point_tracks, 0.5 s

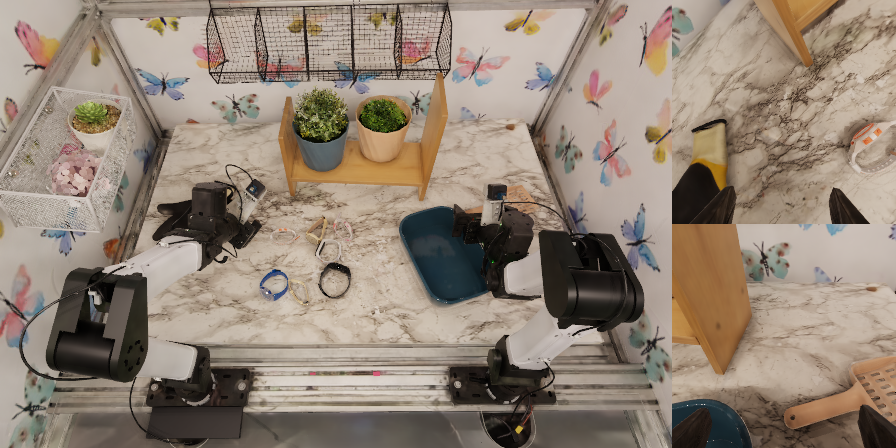R 330 -37 951, -7 -63 78, 100 -6 4, 89. L -213 -18 943, 18 -24 95, 78 63 1, 57. Camera 883, -2 -55 -83
0: (495.4, 242.1, 0.858)
1: (453.4, 209.9, 0.949)
2: (498.9, 207.0, 0.953)
10: (221.4, 229.3, 0.829)
11: (257.4, 226.7, 0.944)
12: (231.6, 205.8, 0.943)

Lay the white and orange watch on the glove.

10: (241.1, 216.7, 0.829)
11: (266.3, 232.4, 0.944)
12: (254.3, 208.0, 0.952)
